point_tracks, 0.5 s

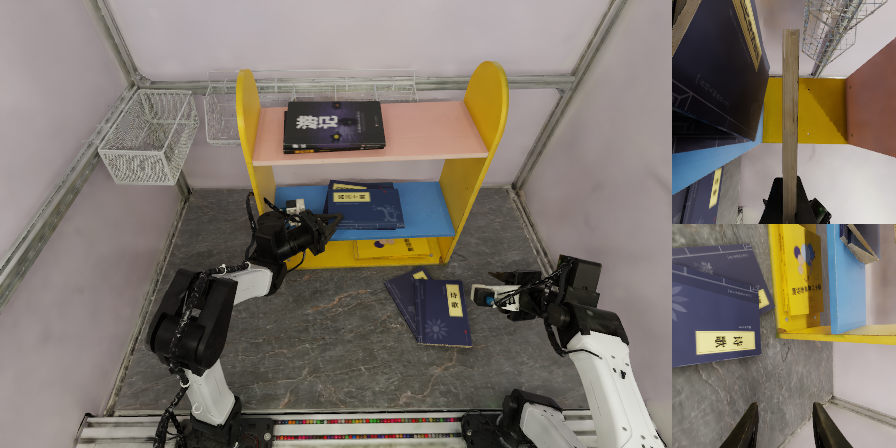R 355 134 789, -34 -14 93, 5 -99 -12, 39. L 4 -11 858, 82 -42 39, 1 -66 -75, 5. Camera 872, 0 -64 -77
0: (541.3, 301.9, 0.677)
1: (492.5, 296.3, 0.793)
2: (495.4, 270.9, 0.785)
10: (295.2, 241.2, 0.812)
11: (337.8, 216.0, 0.849)
12: (337.6, 222.9, 0.867)

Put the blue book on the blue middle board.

0: (541.3, 301.8, 0.677)
1: (492.5, 296.2, 0.793)
2: (495.4, 270.8, 0.785)
10: (301.7, 221.1, 0.839)
11: (339.2, 198.0, 0.893)
12: (338.5, 203.8, 0.907)
